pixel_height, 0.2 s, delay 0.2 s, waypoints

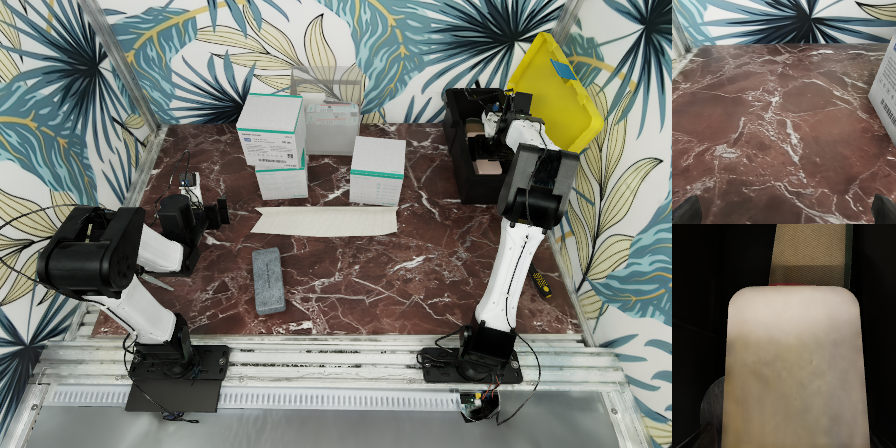R 403 768 756, -2 84 54, 100 2 1, 77. L -338 748 585, -4 35 93, 100 2 3, 95. Camera 832, -1 83 56, 100 1 0

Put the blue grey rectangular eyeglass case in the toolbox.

R490147126490501502499 L205199084
